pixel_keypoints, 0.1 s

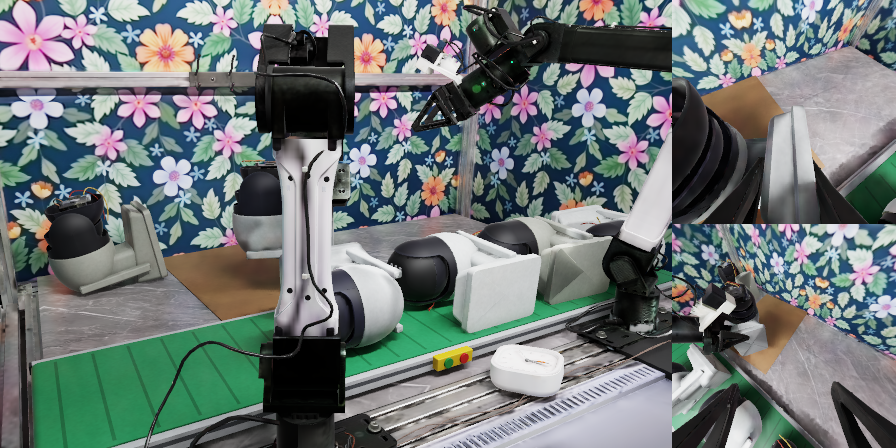R 169 -189 1020, -76 46 46, 39 -25 89, 95. L -26 -44 1006, 2 32 95, 100 -1 -2, 40. Camera 411, 1 -96 -27

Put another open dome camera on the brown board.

R646294500582353497597345502 L480422508491450511480452511
